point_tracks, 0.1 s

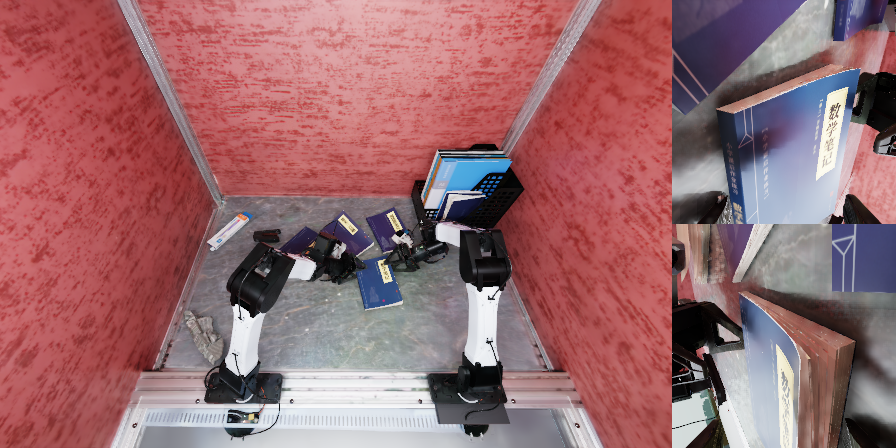R 196 148 975, -84 44 31, 51 47 72, 60. L 81 168 959, 81 24 53, 55 -61 -57, 58. Camera 883, 1 -63 -78
0: (421.9, 251.6, 0.937)
1: (386.2, 261.0, 0.946)
2: (394.4, 269.1, 1.003)
10: (330.8, 266.0, 0.895)
11: (365.6, 265.7, 0.936)
12: (352.3, 276.9, 0.981)

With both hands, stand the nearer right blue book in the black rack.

0: (421.2, 251.3, 0.916)
1: (384.9, 261.1, 0.923)
2: (392.7, 268.1, 0.984)
10: (334.5, 264.5, 0.872)
11: (370.1, 263.3, 0.913)
12: (356.0, 273.6, 0.962)
